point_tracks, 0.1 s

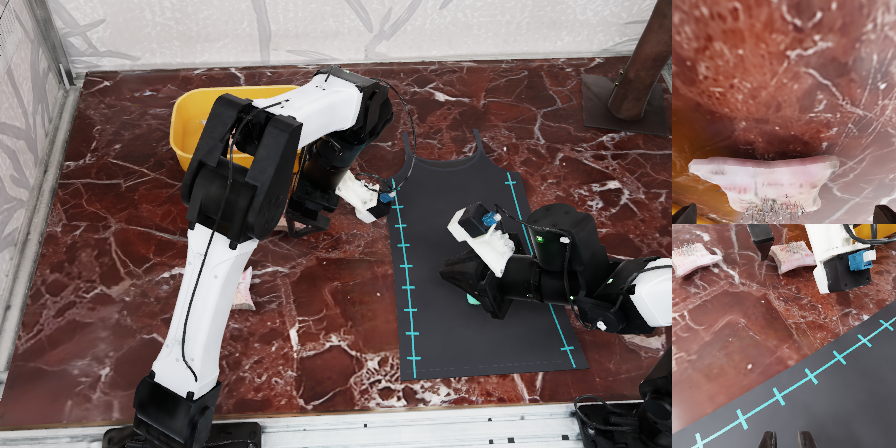R 160 64 964, -75 -4 67, 51 -68 53, 13. L -53 -24 1077, -37 54 76, -15 77 -62, 89. Camera 883, 0 -61 -79
0: (532.9, 278.5, 0.884)
1: (446.9, 279.2, 0.955)
2: (456.8, 262.1, 0.972)
10: (330.1, 161.2, 0.986)
11: (295.0, 235.6, 1.043)
12: (307.9, 182.4, 1.110)

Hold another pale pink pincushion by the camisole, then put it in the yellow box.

0: (532.9, 278.5, 0.884)
1: (447.0, 278.9, 0.955)
2: (456.7, 262.4, 0.972)
10: (331.3, 168.2, 1.005)
11: (294.3, 240.4, 1.060)
12: (305.1, 186.6, 1.128)
